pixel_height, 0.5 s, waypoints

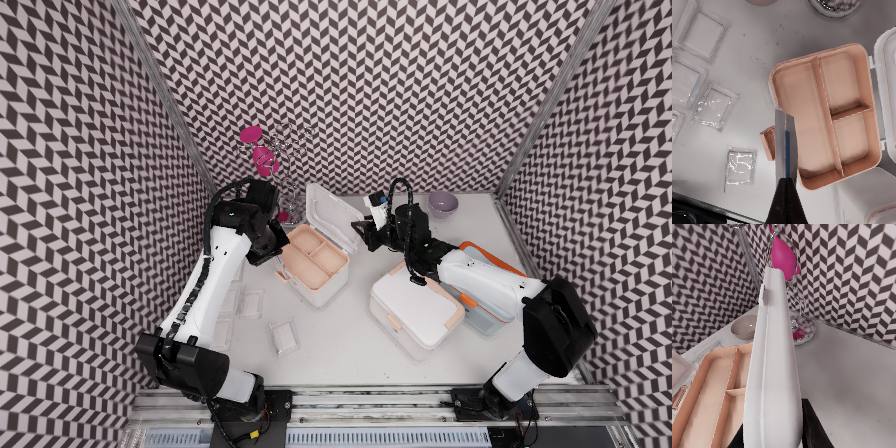R 41 633 511, -70 31 65, 71 17 68, 24. L -183 624 418, -1 94 34, 85 -17 50, 1. Camera 878, -3 78 63, 100 3 0

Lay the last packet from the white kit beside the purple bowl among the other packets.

R352229249527501472494 L259279234498531510499
